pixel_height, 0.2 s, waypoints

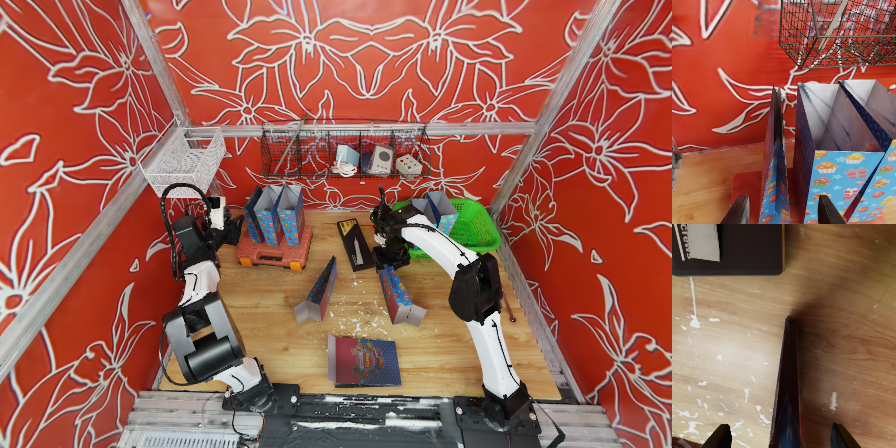R 147 780 511, -7 100 1, 97 7 23, 57. L -325 621 600, 26 21 94, 97 -3 -25, 37. Camera 881, -2 74 67, 100 2 0

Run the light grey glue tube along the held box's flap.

R387272094495499500501 L235218260500500500499
